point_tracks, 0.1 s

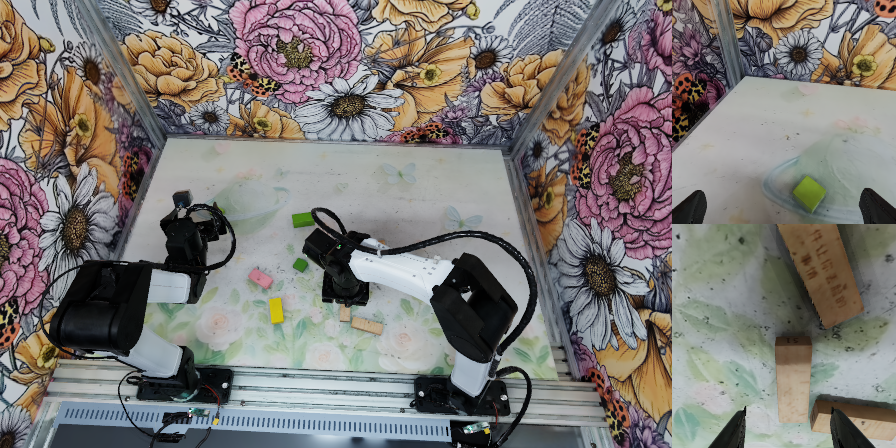R 20 179 879, -2 52 85, 100 8 -3, 53. L -354 -35 926, -23 -68 69, 97 -17 16, 93. Camera 897, 1 -52 -85
0: (346.7, 279.2, 0.777)
1: (329.2, 297.5, 0.880)
2: (359.8, 300.1, 0.878)
10: (193.9, 244.7, 0.843)
11: (218.6, 206.7, 0.936)
12: (172.0, 213.9, 0.917)

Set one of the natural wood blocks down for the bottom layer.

0: (347.7, 284.3, 0.799)
1: (330.6, 301.3, 0.903)
2: (360.4, 304.2, 0.901)
10: (193.9, 244.7, 0.843)
11: (218.6, 206.7, 0.935)
12: (172.0, 213.9, 0.917)
